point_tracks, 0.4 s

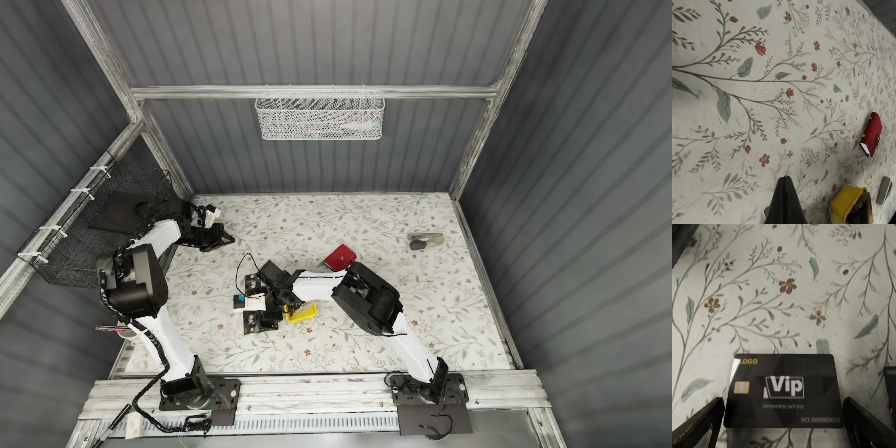R -248 291 881, -65 60 47, -24 -74 62, 84. L -362 55 970, 55 15 82, 80 -38 -47, 0. Camera 886, -1 -63 -78
0: (278.1, 298.2, 0.826)
1: (258.2, 332.8, 0.849)
2: (256.0, 301.2, 0.914)
10: (198.2, 236.1, 0.871)
11: (233.1, 239.0, 0.965)
12: (229.6, 241.0, 0.974)

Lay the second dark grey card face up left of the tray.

0: (277.5, 299.1, 0.830)
1: (256.3, 333.3, 0.850)
2: (253.7, 302.6, 0.913)
10: (198.1, 236.1, 0.871)
11: (233.1, 239.1, 0.965)
12: (229.5, 241.1, 0.974)
